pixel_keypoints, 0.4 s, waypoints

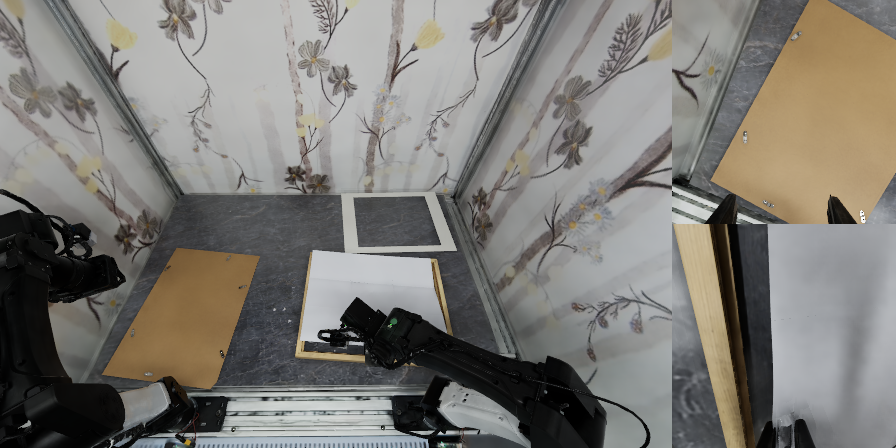R 102 317 709, 0 45 89, 5 -89 45, 9. L -515 132 606, -15 32 94, 92 -29 24, 50. Camera 803, 1 -64 -77

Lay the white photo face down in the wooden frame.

R547679505540698498540673506 L231576500293579501254597499
